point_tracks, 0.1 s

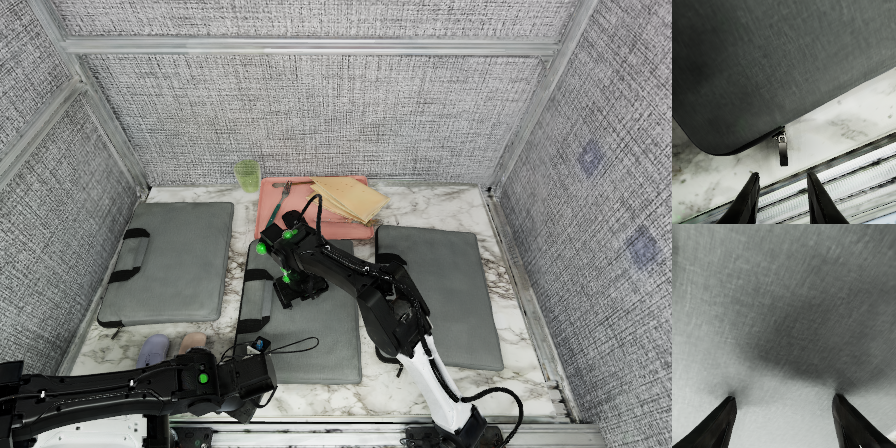R -84 189 921, -2 62 79, 90 -34 29, 68. L -189 366 775, 8 46 88, 90 35 -27, 33. Camera 887, 0 -63 -78
0: (299.7, 274.9, 0.826)
1: (286.3, 306.0, 0.908)
2: (318.4, 292.1, 0.933)
10: (227.2, 393.7, 0.669)
11: (257.2, 402.4, 0.768)
12: (236.6, 390.5, 0.782)

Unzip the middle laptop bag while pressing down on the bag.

0: (300.0, 277.8, 0.836)
1: (288.1, 309.1, 0.917)
2: (319.4, 295.2, 0.941)
10: (228.1, 393.1, 0.669)
11: (258.6, 400.1, 0.770)
12: (238.0, 388.5, 0.783)
